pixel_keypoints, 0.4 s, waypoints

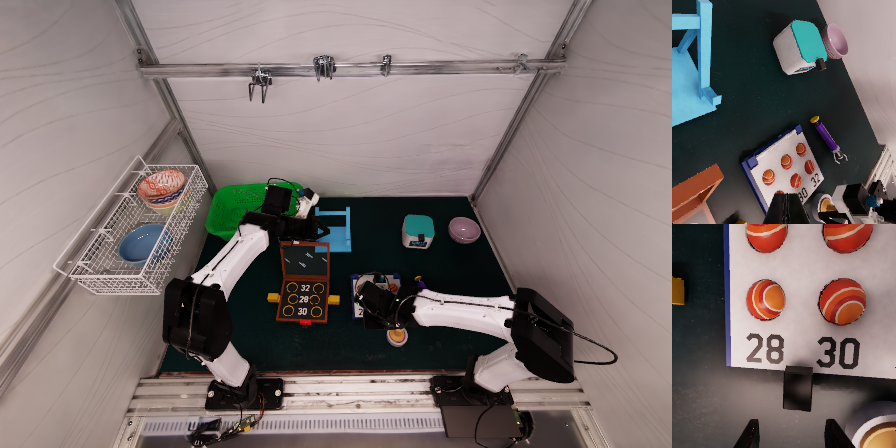R 116 284 818, -13 39 91, 99 5 12, 39. L -31 22 812, 75 11 65, 66 -9 -75, 0. Camera 874, -1 -65 -76

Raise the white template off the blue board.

R542638546528645543544645534 L455505500492511500488511500
